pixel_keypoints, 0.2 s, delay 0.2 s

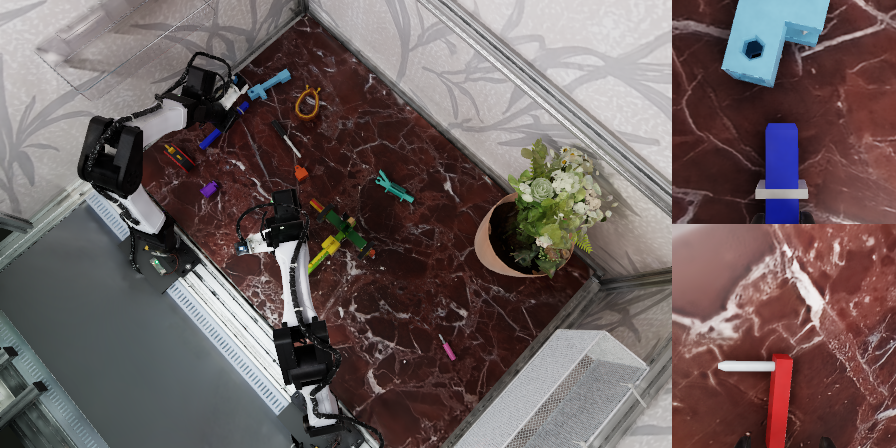R -152 33 1131, -32 5 95, -26 -96 -4, 30. L -285 -306 1235, 32 -16 93, 74 66 -15, 14. Camera 1166, 0 -21 -98

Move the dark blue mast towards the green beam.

R451517500444535500439503500 L374335472402351476398342474
